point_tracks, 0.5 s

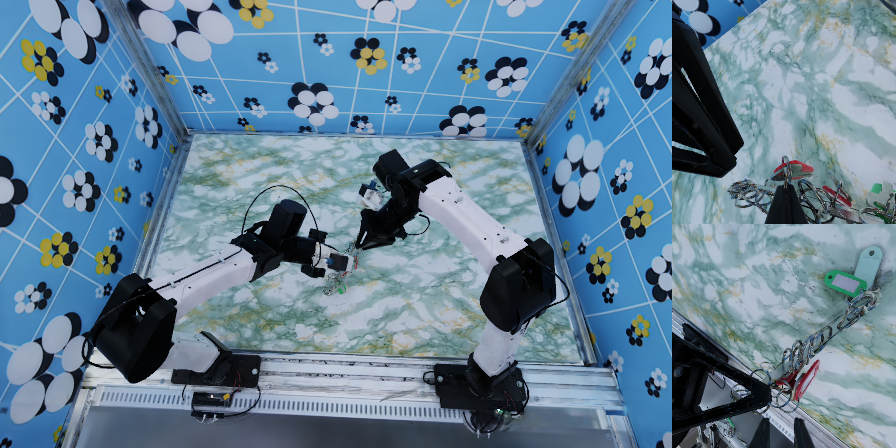R 62 48 835, -51 57 64, 82 10 57, 14. L 19 79 847, 85 19 50, -23 97 0, 1. Camera 918, -1 -50 -87
0: (395.2, 213.9, 0.759)
1: (357.2, 244.2, 0.826)
2: (368.6, 245.2, 0.845)
10: (298.0, 249.8, 0.788)
11: (343.2, 262.4, 0.847)
12: (345.3, 253.6, 0.847)

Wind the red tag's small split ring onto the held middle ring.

0: (395.0, 217.8, 0.760)
1: (358.2, 249.2, 0.827)
2: (369.4, 250.3, 0.844)
10: (299.7, 244.8, 0.780)
11: (346.8, 254.5, 0.837)
12: (348.6, 246.1, 0.835)
